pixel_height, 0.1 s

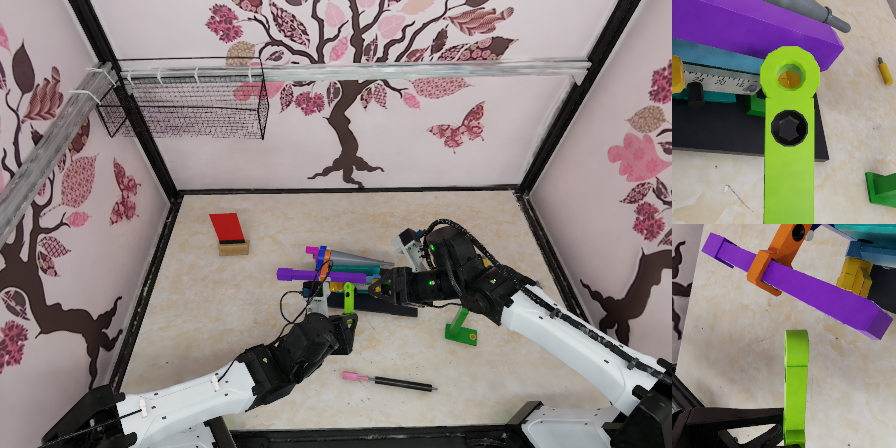R 90 675 381, -77 60 23, 64 72 28, 44. L 20 744 352, 53 48 70, 80 -56 -22, 27. Camera 894, 0 77 64, 100 0 0

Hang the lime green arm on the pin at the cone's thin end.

R380288221504501501499 L350313170505502495473
